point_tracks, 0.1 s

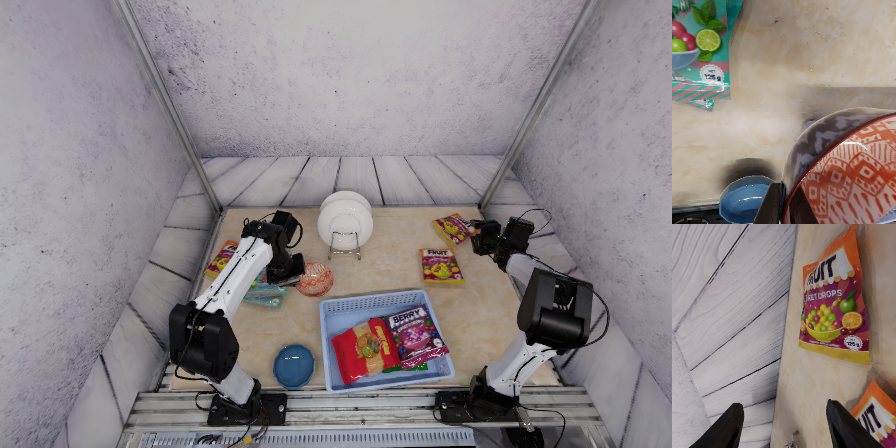R 479 21 982, -15 -36 92, 11 92 38, 56. L -118 169 822, 22 60 77, 96 -29 -5, 5. Camera 900, -1 -66 -75
0: (497.3, 244.7, 0.871)
1: (474.7, 219.9, 0.968)
2: (473.1, 239.8, 0.996)
10: (280.1, 261.5, 0.730)
11: (299.4, 280.9, 0.822)
12: (291.3, 283.3, 0.823)

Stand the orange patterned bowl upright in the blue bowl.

0: (507.5, 240.0, 0.909)
1: (481.4, 219.1, 1.009)
2: (480.7, 238.8, 1.033)
10: (262.2, 285.4, 0.676)
11: (284.5, 309.7, 0.755)
12: (277.9, 309.1, 0.761)
